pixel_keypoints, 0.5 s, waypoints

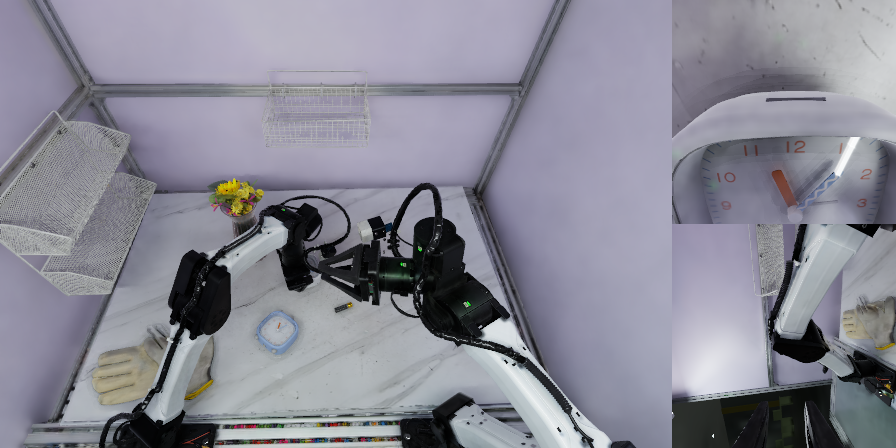R -14 79 594, -98 -3 21, 14 66 74, 23. L -112 142 982, -2 60 80, 34 76 -56, 90. Camera 889, 1 -63 -78

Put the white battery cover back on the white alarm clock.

R564576500490558497494581503 L459549514464601519458571498
